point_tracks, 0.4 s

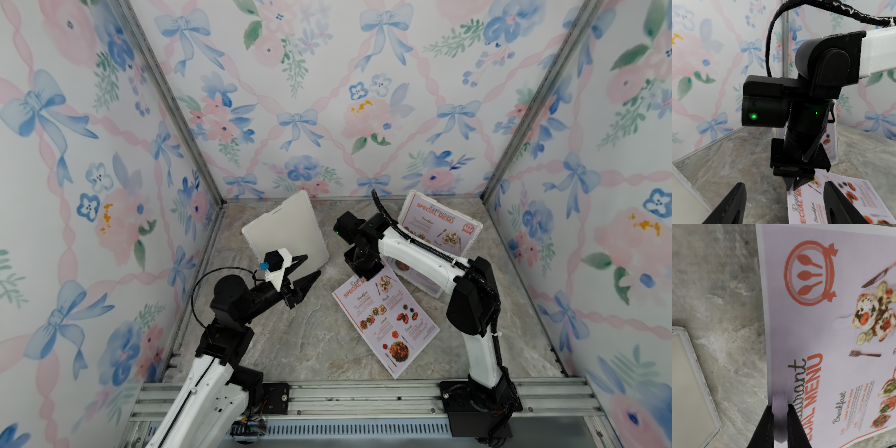R 73 148 849, -6 54 84, 64 67 -38, 8. L -64 102 662, 79 -48 38, 61 60 -52, 52. Camera 885, -2 -64 -77
0: (365.7, 255.0, 0.748)
1: (356.9, 269.2, 0.854)
2: (363.1, 275.9, 0.843)
10: (264.2, 295.9, 0.616)
11: (317.9, 277.6, 0.643)
12: (301.0, 256.9, 0.680)

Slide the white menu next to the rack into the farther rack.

0: (374.3, 245.2, 0.637)
1: (359.1, 251.3, 0.752)
2: (362.9, 257.7, 0.749)
10: (264.3, 296.0, 0.616)
11: (318.0, 277.6, 0.643)
12: (301.1, 257.0, 0.680)
